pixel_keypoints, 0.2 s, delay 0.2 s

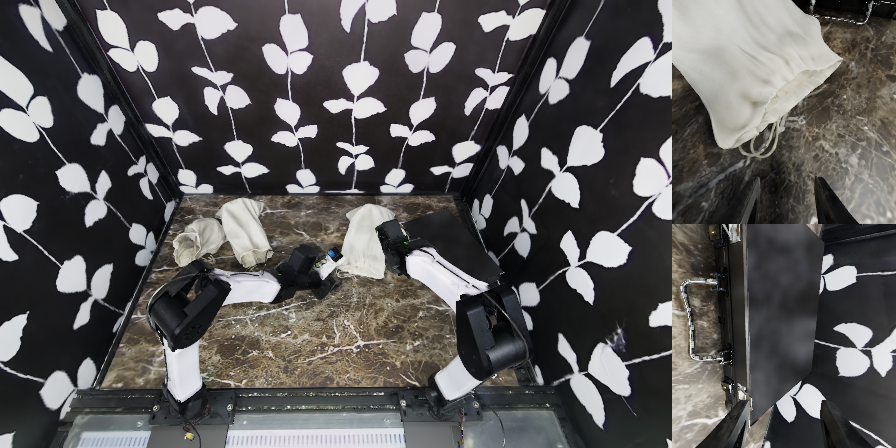R 265 93 868, 64 1 77, 55 -71 -45, 49. L -5 171 930, 64 12 76, 56 61 -57, 40. Camera 877, 1 -63 -77

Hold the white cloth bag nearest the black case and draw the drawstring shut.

R572554493586557490600537492 L473582501508592496495568502
